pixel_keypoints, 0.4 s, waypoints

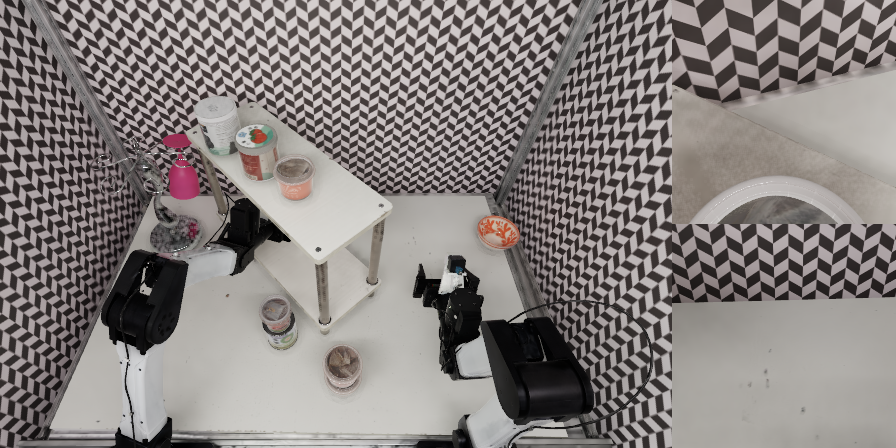R 252 110 890, 3 -64 77, 100 2 -2, 90. L -158 -27 1013, 29 -40 87, 95 25 -21, 89. Camera 883, -1 -64 -77

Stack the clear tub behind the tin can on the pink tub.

R614629500 L422514502462494501424479503
